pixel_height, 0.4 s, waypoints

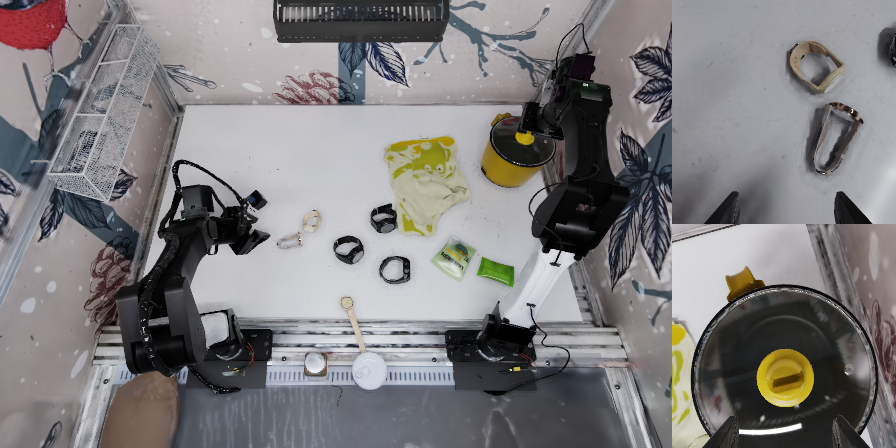R 486 737 643, 14 87 46, 96 -1 -28, 55. L -201 850 424, 54 73 42, 60 1 -80, 54. Camera 931, -1 89 46, 100 1 0

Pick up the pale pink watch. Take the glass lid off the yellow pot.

R534129194499500500499 L268238071492533508499
